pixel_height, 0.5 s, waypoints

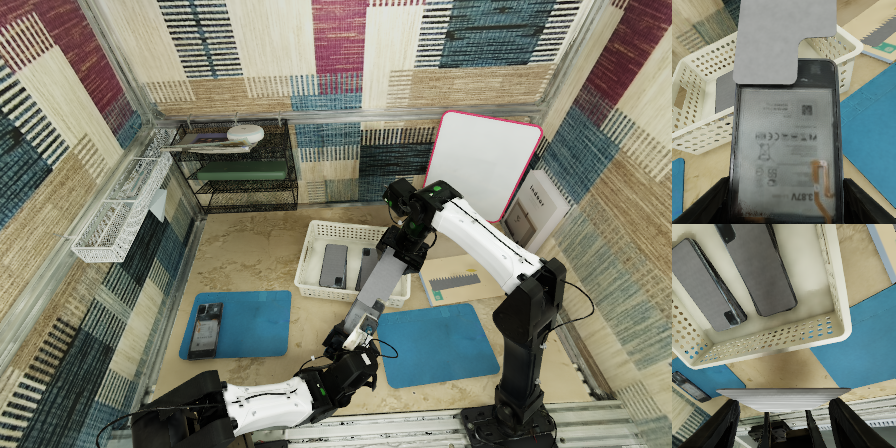R 132 672 441, -23 97 1, 85 21 -49, 68. L 31 768 300, 24 48 85, 86 30 -41, 76. Camera 879, -2 76 65, 100 2 0

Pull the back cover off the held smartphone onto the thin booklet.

R454250180480566499495 L410348077443506493483
